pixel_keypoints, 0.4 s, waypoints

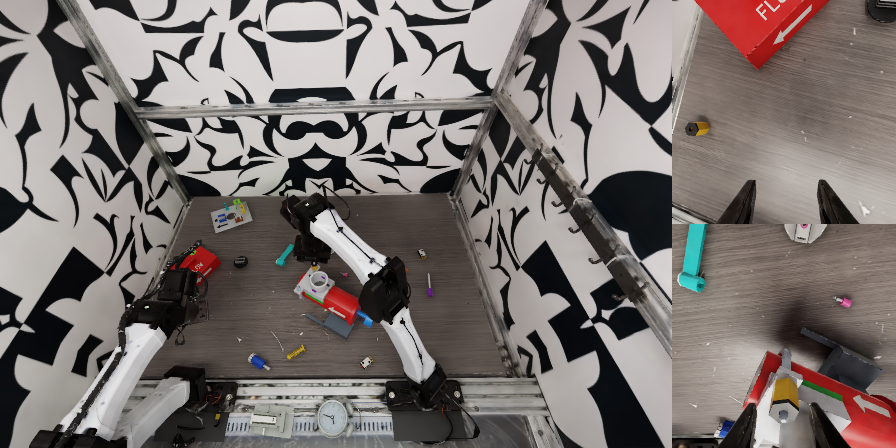R -66 111 875, -2 58 81, 100 7 -3, 35. L -406 248 841, -23 24 94, 95 -13 27, 41. Camera 921, -2 -62 -78

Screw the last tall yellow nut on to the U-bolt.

R476523500468555500488557500 L304619546335631528309649519
